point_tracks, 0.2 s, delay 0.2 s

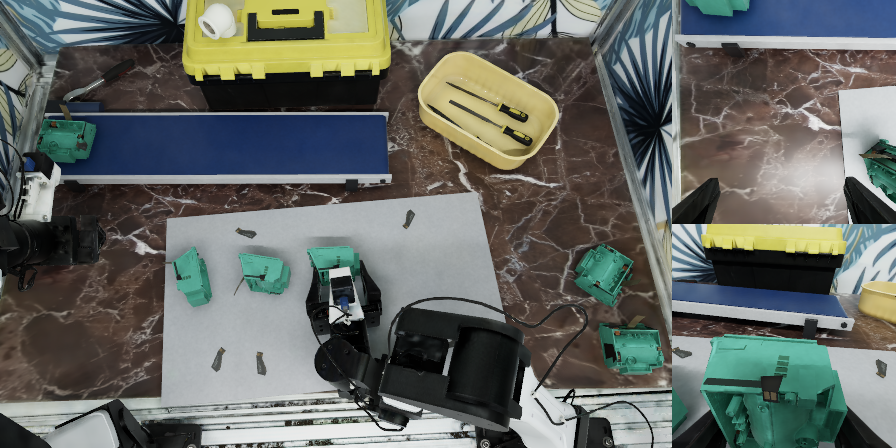R 5 78 858, -14 -85 52, 99 -15 2, 70. L -394 19 781, 1 -3 100, 100 -2 -1, 92. Camera 871, 0 -39 -92
0: (350.3, 344.1, 0.796)
1: (311.6, 276.8, 0.857)
2: (366.5, 268.4, 0.859)
10: (18.7, 242.8, 0.661)
11: (106.0, 236.4, 0.781)
12: (29.8, 237.7, 0.782)

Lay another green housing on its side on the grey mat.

0: (346.2, 347.6, 0.803)
1: (312.6, 278.1, 0.860)
2: (359.7, 272.1, 0.863)
10: (18.7, 242.8, 0.661)
11: (106.0, 236.4, 0.781)
12: (29.7, 237.7, 0.782)
